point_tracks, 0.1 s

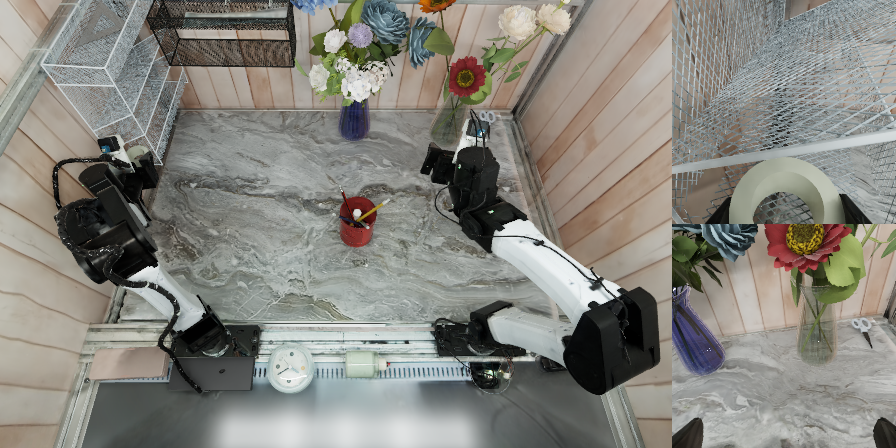R 262 -164 803, 7 -69 72, 99 14 4, 94. L -507 -168 919, -14 -74 65, 99 -16 4, 57. Camera 881, 0 -48 -88
0: (462.5, 183.5, 0.717)
1: (428.0, 146.9, 0.801)
2: (477.6, 154.6, 0.805)
10: (126.6, 190.3, 0.840)
11: (152.8, 156.1, 0.920)
12: (122.7, 160.7, 0.917)

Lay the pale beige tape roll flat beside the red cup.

0: (462.5, 183.5, 0.717)
1: (428.0, 146.8, 0.801)
2: (477.6, 154.6, 0.805)
10: (127.7, 202.8, 0.812)
11: (149.8, 166.6, 0.891)
12: (125.1, 170.7, 0.888)
